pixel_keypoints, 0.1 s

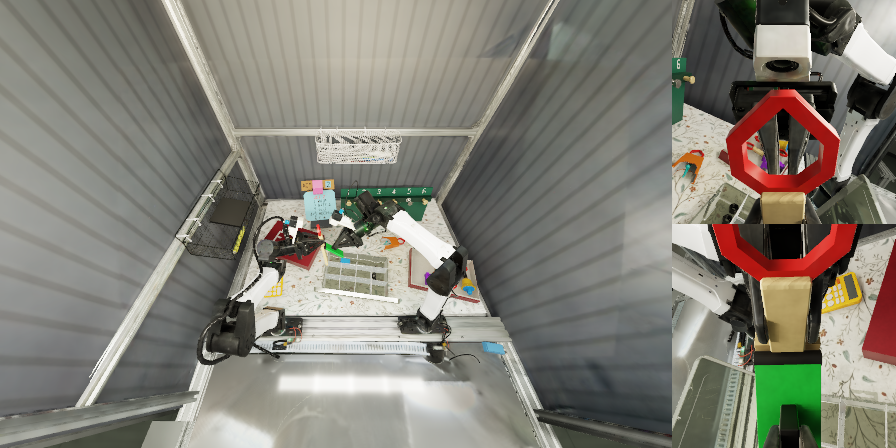R 5 78 710, -79 57 24, -7 -47 88, 9. L -57 61 696, 98 -20 -3, 7 47 -88, 18. Camera 897, -2 -61 -79

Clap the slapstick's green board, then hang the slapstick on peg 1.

R527503496502532502501528488 L454534500485527511485522489
